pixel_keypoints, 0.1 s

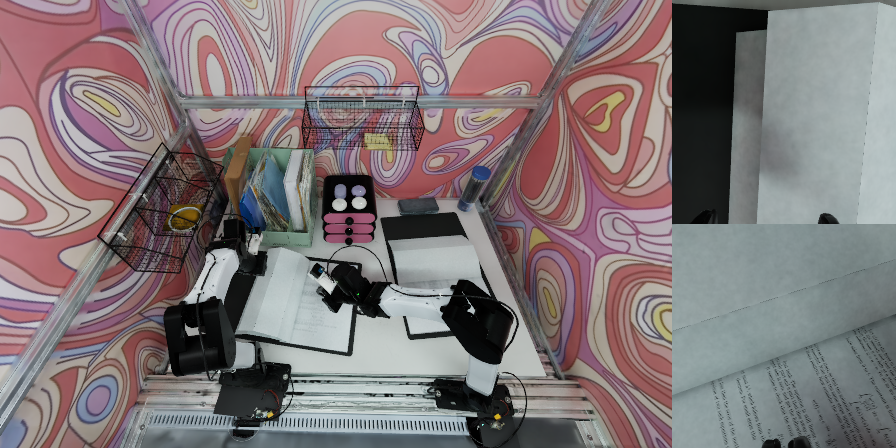R -48 211 874, -66 11 74, 50 -67 55, 1. L -258 143 908, 7 32 95, 99 6 -10, 43. Camera 891, -2 -63 -77

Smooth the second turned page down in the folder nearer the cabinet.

R505603506478600509481596503 L405560534427571532407564530
